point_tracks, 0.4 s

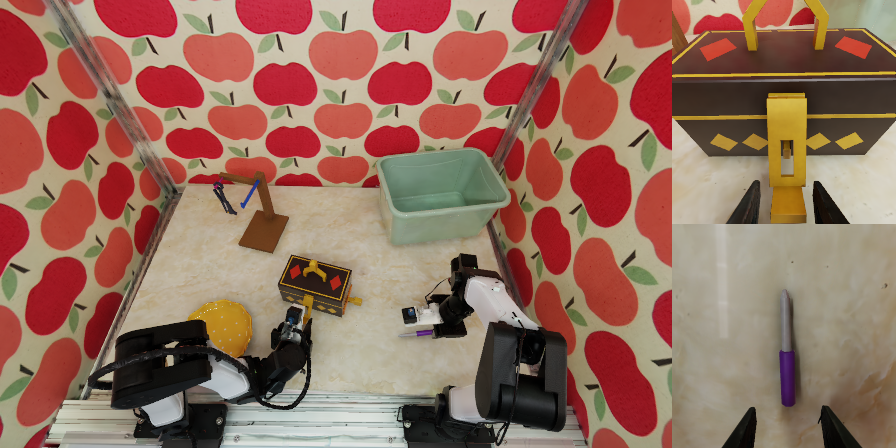R 255 269 841, -19 61 77, -7 -79 61, 47. L -87 255 855, 28 -49 83, 95 23 -19, 36. Camera 885, -1 -61 -79
0: (455.5, 308.5, 0.748)
1: (437.0, 340.2, 0.821)
2: (430.5, 314.9, 0.861)
10: (284.7, 357.9, 0.756)
11: (313.4, 323.3, 0.850)
12: (293.5, 317.2, 0.860)

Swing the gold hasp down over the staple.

0: (455.5, 308.5, 0.749)
1: (437.0, 340.2, 0.820)
2: (430.5, 314.9, 0.861)
10: (284.2, 358.2, 0.754)
11: (311.3, 322.5, 0.848)
12: (294.1, 317.5, 0.857)
